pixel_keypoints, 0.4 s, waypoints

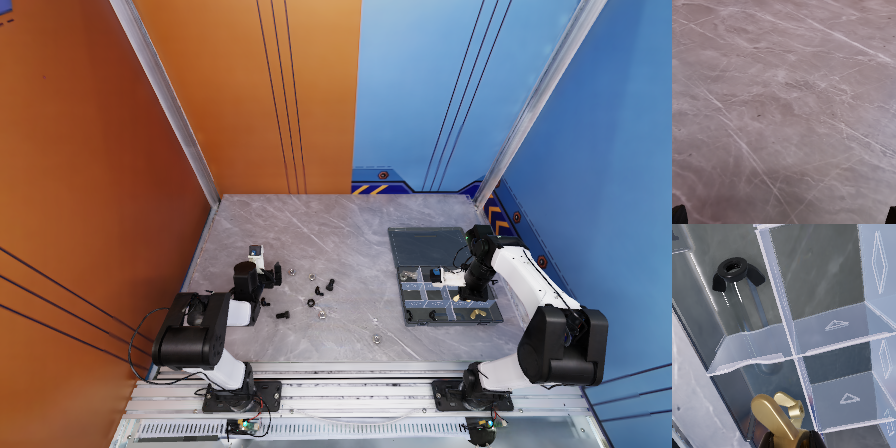R 380 212 821, 2 64 77, 25 -74 62, 19. L -248 138 938, -2 -40 92, 100 3 3, 95. Camera 875, 0 -65 -76

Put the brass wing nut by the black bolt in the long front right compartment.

R648592514633625518630616505 L419592500
